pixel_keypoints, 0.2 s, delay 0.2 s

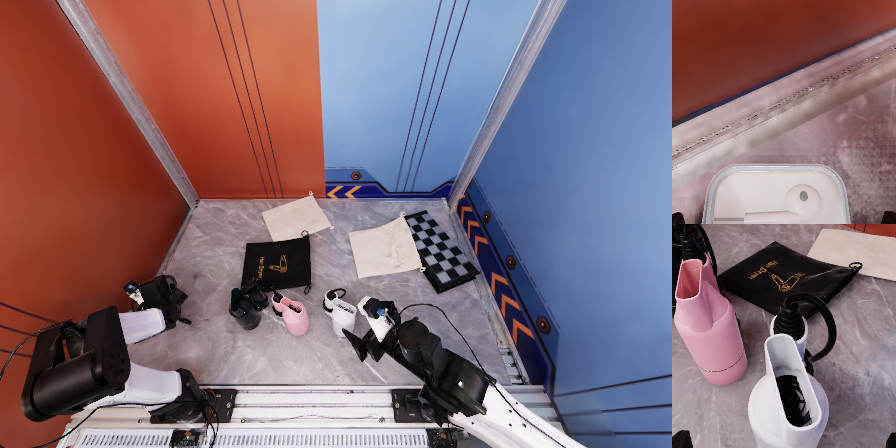R 59 236 619, -66 -23 72, 69 -56 46, 93. L -570 263 793, -66 15 74, 48 -68 56, 87. Camera 793, -1 -65 -76

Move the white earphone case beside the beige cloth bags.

R564683503508670503538617508 L330630501340601505308648498
